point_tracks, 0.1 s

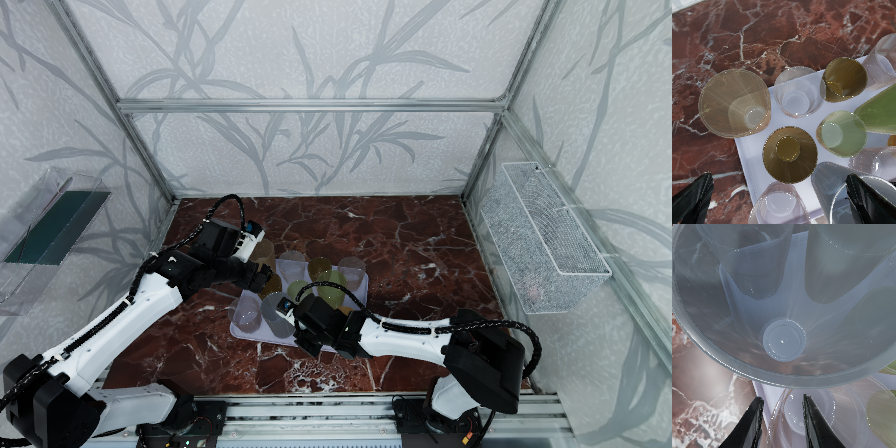R -93 274 809, -55 23 80, 48 -70 53, 30. L -210 111 791, 28 11 96, 89 35 -30, 95. Camera 883, 0 -64 -77
0: (324.5, 331.6, 0.713)
1: (295.1, 337.7, 0.796)
2: (305.5, 320.9, 0.823)
10: (224.6, 268.8, 0.677)
11: (272.3, 276.5, 0.774)
12: (236.0, 258.7, 0.808)

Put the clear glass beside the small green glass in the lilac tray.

0: (327.4, 330.0, 0.697)
1: (299.5, 338.8, 0.782)
2: (310.0, 321.4, 0.809)
10: (224.6, 268.9, 0.677)
11: (272.4, 276.5, 0.774)
12: (235.9, 258.6, 0.808)
